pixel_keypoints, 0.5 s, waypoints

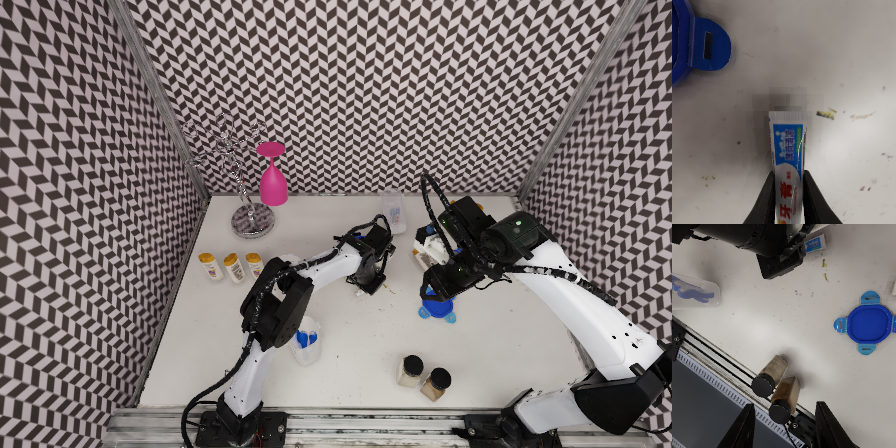R 206 142 704, -31 54 78, 84 -23 50, 40. L 93 173 959, 20 45 87, 72 53 -44, 19. Camera 887, -2 -63 -78

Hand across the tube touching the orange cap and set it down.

R638507650583540572593535609 L527556381554546391544537388
